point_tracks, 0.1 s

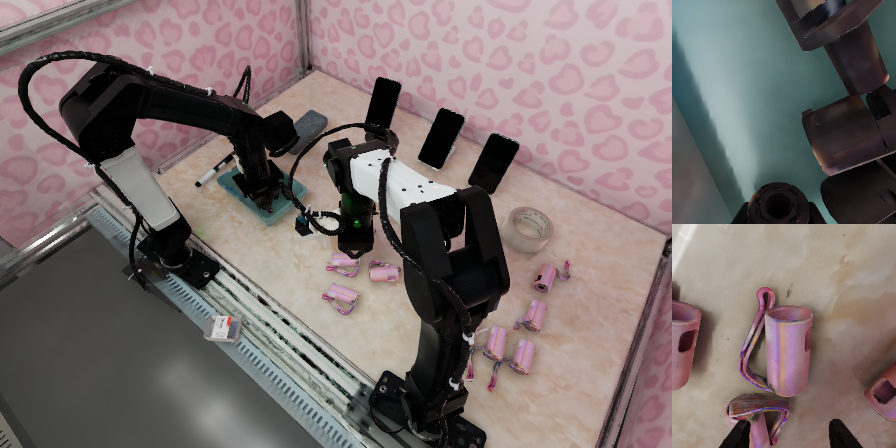R 38 45 774, 0 58 81, 1 -81 58, 39. L -178 -56 907, 0 59 81, 82 -47 34, 24. Camera 733, 0 -58 -81
0: (356.5, 210.3, 0.677)
1: (354.3, 257.6, 0.757)
2: (353.7, 233.6, 0.791)
10: (254.9, 166.4, 0.810)
11: (271.6, 197.2, 0.915)
12: (255.7, 205.2, 0.900)

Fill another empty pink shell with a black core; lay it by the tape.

0: (356.5, 210.3, 0.676)
1: (354.4, 257.4, 0.757)
2: (353.8, 233.7, 0.791)
10: (255.1, 166.7, 0.812)
11: (267.3, 199.5, 0.913)
12: (260.2, 203.2, 0.906)
